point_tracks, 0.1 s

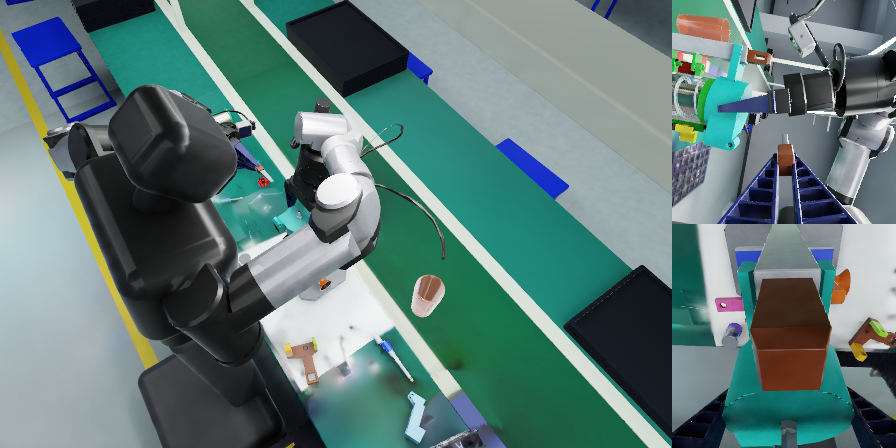R -90 -8 1122, -20 65 73, 61 67 -42, 82. L -201 -146 1108, 84 49 -22, 16 -62 -77, 12. Camera 1228, 0 -53 -84
0: (308.1, 187.7, 1.034)
1: (289.5, 208.1, 1.143)
2: (312.5, 234.5, 1.100)
10: (219.3, 145.0, 1.134)
11: (256.7, 161.7, 1.096)
12: (256.5, 170.8, 1.120)

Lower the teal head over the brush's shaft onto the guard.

0: (308.0, 188.6, 1.037)
1: (291.3, 210.8, 1.143)
2: (310.8, 233.1, 1.107)
10: (219.3, 145.0, 1.134)
11: (256.7, 163.4, 1.100)
12: (256.5, 169.1, 1.115)
